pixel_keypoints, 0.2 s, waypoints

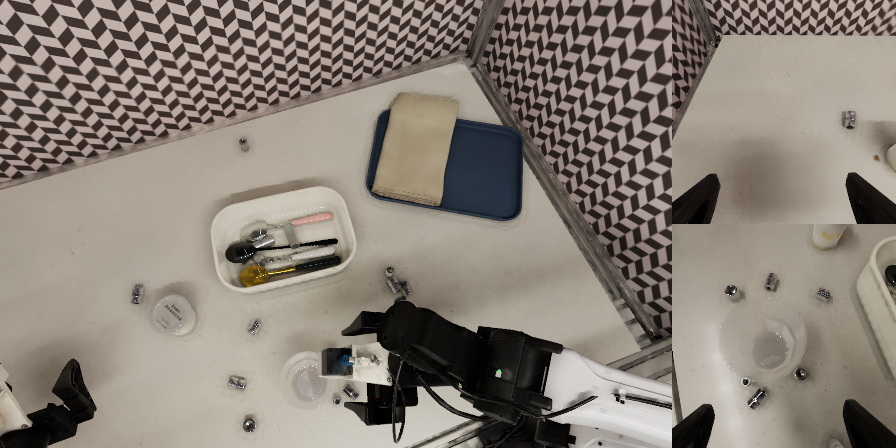R 23 206 616, -66 29 69, -2 -93 37, 89. L -424 223 615, -30 -56 77, 94 -31 14, 89. Camera 766, 1 -40 -92

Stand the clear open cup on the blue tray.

R580710518510784498509659504 L180852495243709496161752494
